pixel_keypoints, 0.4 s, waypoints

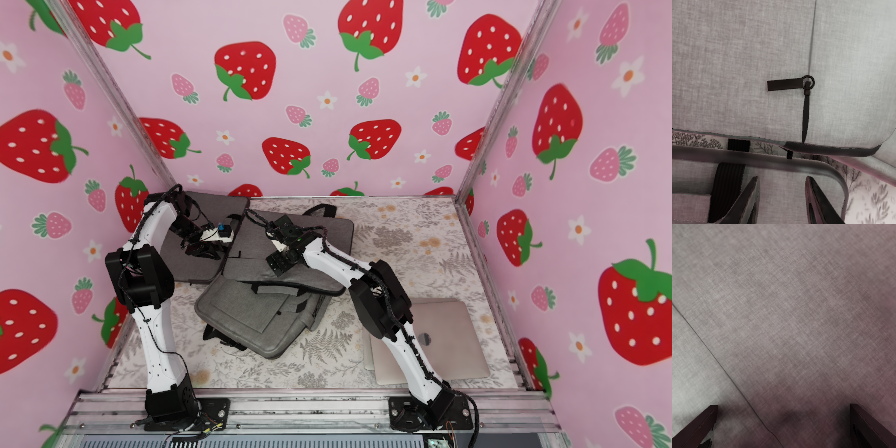R -164 109 941, -37 22 90, 73 -53 43, 89. L -389 95 955, 44 60 67, 0 74 -67, 34. Camera 879, -2 -63 -78

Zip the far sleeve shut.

R462540470437564470468535476 L355510493382554491385530499
